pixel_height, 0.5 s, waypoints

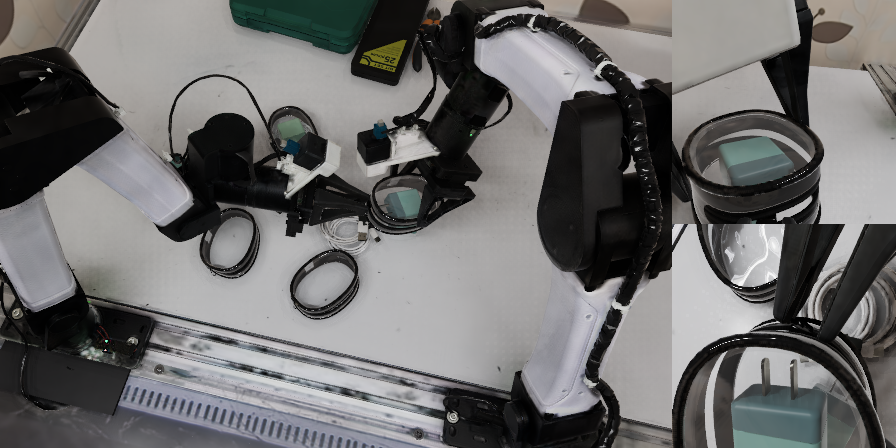R 98 599 321, -37 85 -38, -34 25 91, 76. L 27 594 311, 98 15 -11, -10 -4 -99, 11. Camera 698, 0 90 43, 100 0 0

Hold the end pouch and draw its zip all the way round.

R411192103482553500490 L358197109503475499494
